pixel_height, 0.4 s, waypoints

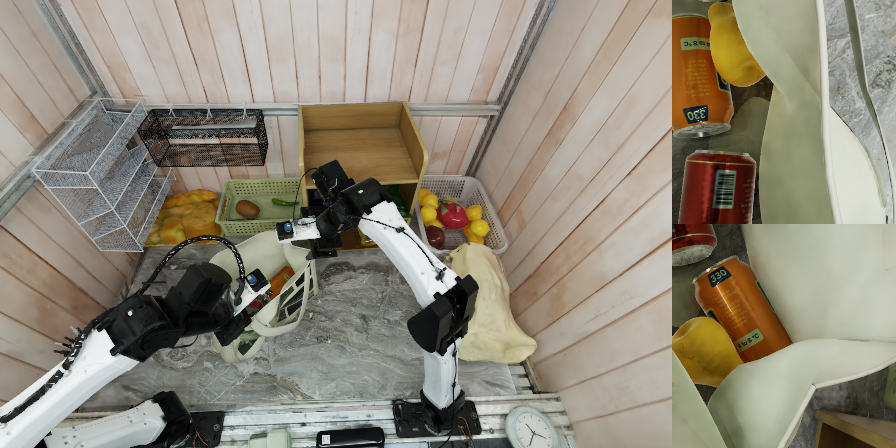R -69 609 458, -56 82 15, -27 -35 90, 79. L -187 652 296, 39 81 45, 63 12 -77, 4. Camera 879, 0 77 64, 100 0 0

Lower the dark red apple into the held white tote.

R369229292494543516499 L248313224499500503496
